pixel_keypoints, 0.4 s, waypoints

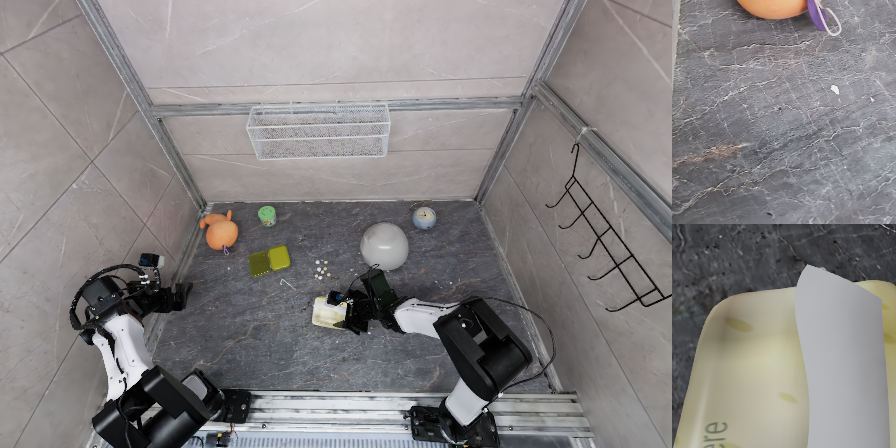R 11 267 862, -71 29 64, 17 -81 56, 66. L -451 170 795, 8 -19 98, 100 3 -8, 94. Camera 876, -4 -65 -76

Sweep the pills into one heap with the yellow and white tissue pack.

R536633506503653515506631491 L305622500357594500318591500
